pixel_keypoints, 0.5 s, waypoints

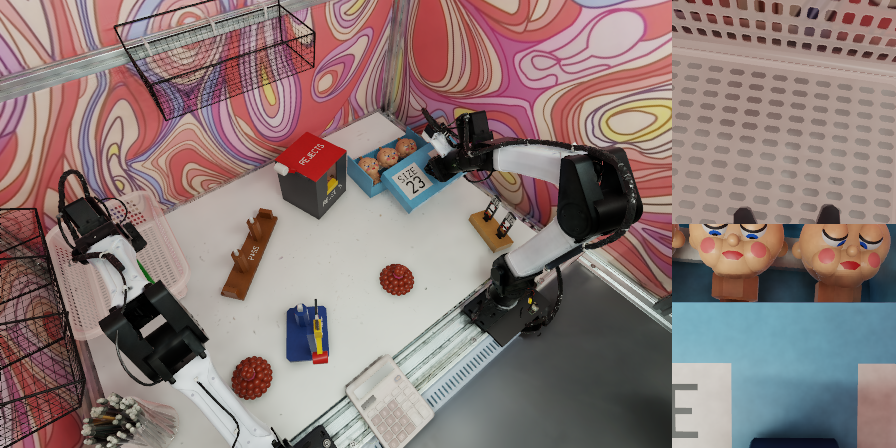R 274 -162 968, -32 -3 95, 80 -54 26, 36. L -526 58 849, -41 10 91, 73 -56 39, 37. Camera 805, -1 -58 -81

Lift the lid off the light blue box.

R626416504596434508602429500 L282534507294534498287540515
